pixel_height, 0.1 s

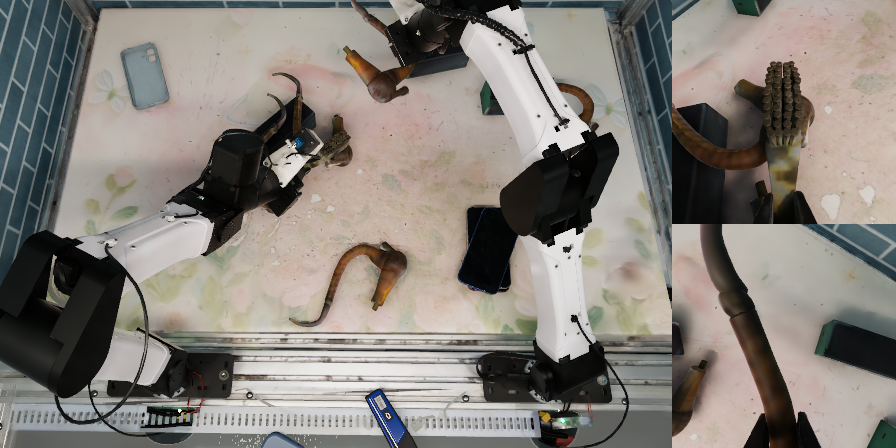R 102 667 553, -24 87 44, 85 -4 52, 18. L -71 763 374, 54 62 58, 62 18 -76, 14. Camera 843, -1 94 34, 100 1 0

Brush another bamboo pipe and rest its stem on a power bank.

R388054176499501502482 L305155104507502493486
